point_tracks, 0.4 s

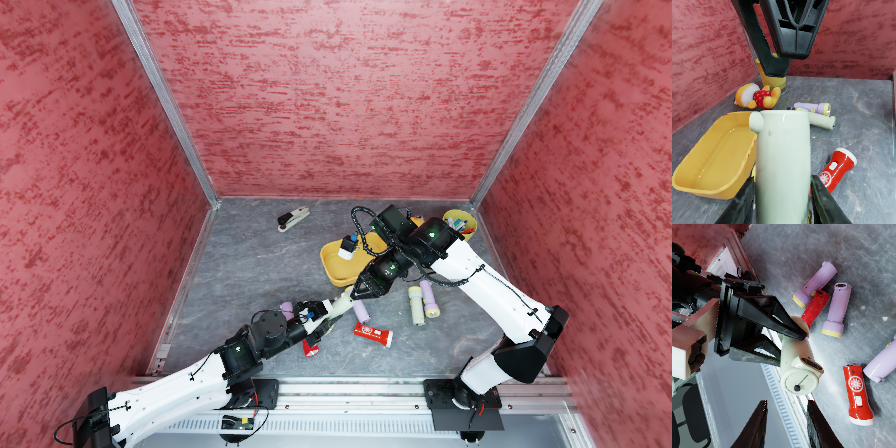R 51 162 663, -61 63 47, 40 -27 88, 24. L -6 220 710, 83 -28 49, 49 79 -37, 36. Camera 901, 2 -63 -78
0: (393.3, 263.8, 0.606)
1: (354.3, 296.7, 0.644)
2: (360.4, 287.7, 0.683)
10: (291.3, 332.4, 0.651)
11: (339.2, 320.3, 0.699)
12: (328.6, 300.5, 0.720)

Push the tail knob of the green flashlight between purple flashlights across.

0: (392.3, 266.9, 0.622)
1: (356.2, 301.7, 0.655)
2: (359.6, 291.2, 0.694)
10: (291.3, 332.4, 0.651)
11: (335.7, 313.9, 0.706)
12: (331.9, 306.8, 0.714)
